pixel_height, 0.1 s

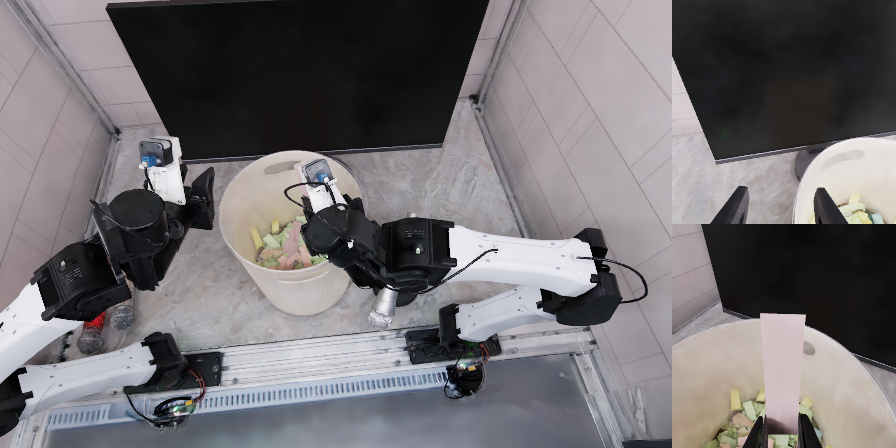R -50 536 363, -46 33 82, 87 -2 50, 17. L -233 485 384, 13 19 97, 99 2 -13, 40. Camera 881, -2 86 51, 100 2 0

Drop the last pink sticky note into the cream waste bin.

R312200345500500500489 L196173395500500500501
